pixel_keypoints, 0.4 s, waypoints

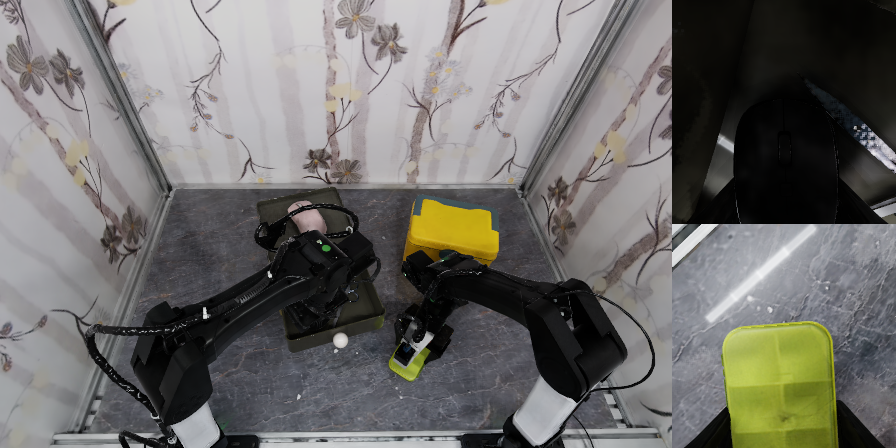R 174 282 855, -24 81 54, -77 -49 40, 67. L -47 180 780, -14 50 86, 79 -47 40, 60. Camera 886, 1 -63 -78

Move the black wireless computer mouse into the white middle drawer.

R597632500591702504564674496 L477593455485612458458640464
